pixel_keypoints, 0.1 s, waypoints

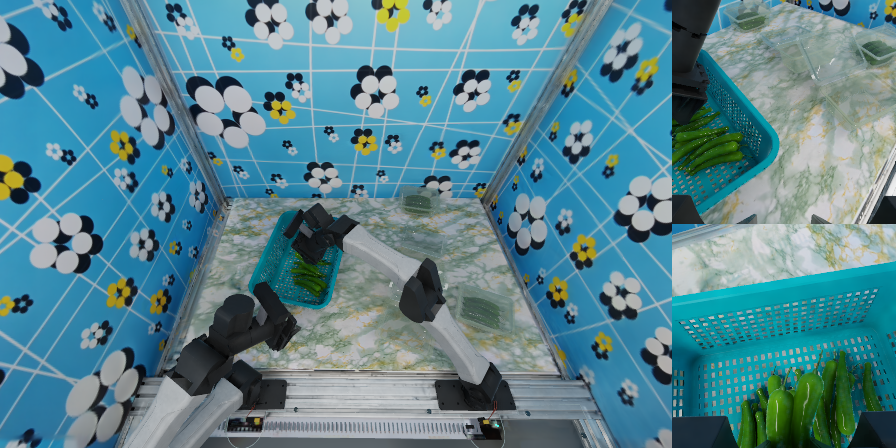R -88 115 911, -59 33 74, 36 -72 60, 28. L -113 254 701, 66 -9 74, 64 59 -50, 44. Camera 875, -1 -64 -77

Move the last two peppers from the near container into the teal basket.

R494547525475569531480555524 L414677499462660502450636497
